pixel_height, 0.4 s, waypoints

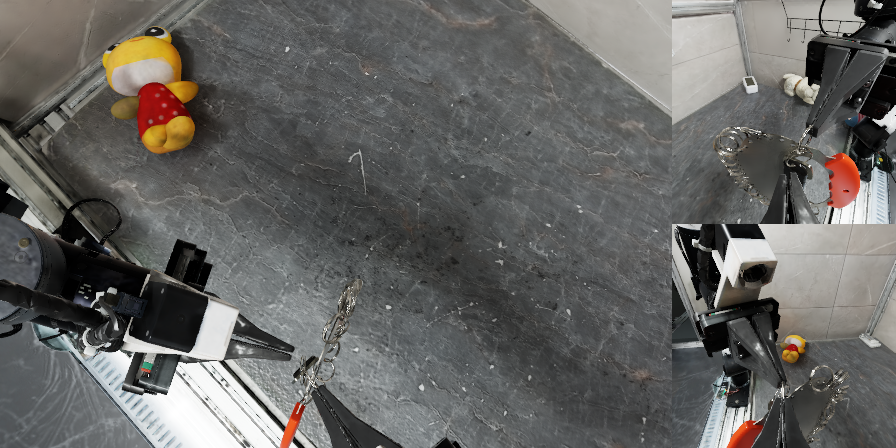R -3 388 -24, -61 14 78, 79 -1 61, 1. L -47 408 16, 93 26 -26, -27 0 -96, 4. Camera 750, 0 97 26, 100 0 0

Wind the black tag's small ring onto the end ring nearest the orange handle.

R330405354497500501499 L271347343500500500501
